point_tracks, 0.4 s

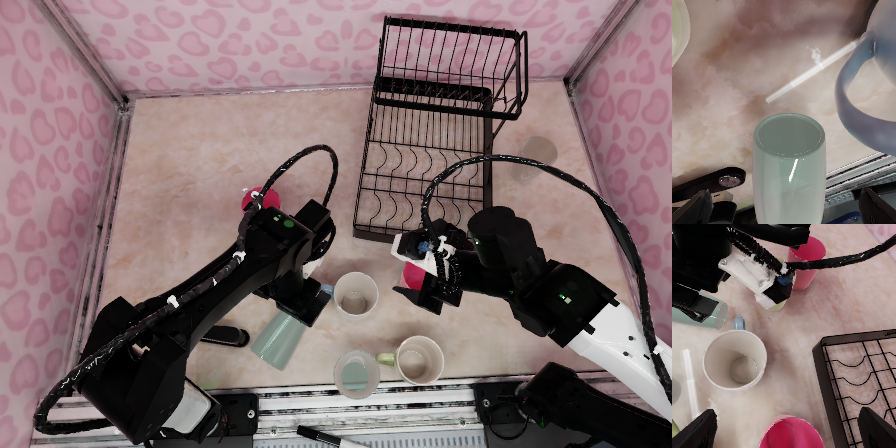R 119 63 681, -68 -5 73, 31 -93 22, 90. L -87 153 773, -3 58 81, 86 43 -27, 90. Camera 860, -1 -38 -93
0: (476.4, 272.1, 0.593)
1: (399.6, 295.0, 0.669)
2: (417.4, 231.3, 0.693)
10: (284.9, 275.3, 0.675)
11: (314.4, 320.7, 0.758)
12: (265.3, 292.2, 0.788)

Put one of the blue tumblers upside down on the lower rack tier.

0: (476.4, 272.1, 0.593)
1: (399.6, 294.9, 0.668)
2: (417.6, 231.3, 0.693)
10: (288.9, 283.3, 0.706)
11: (318.2, 324.9, 0.790)
12: (270.7, 297.8, 0.820)
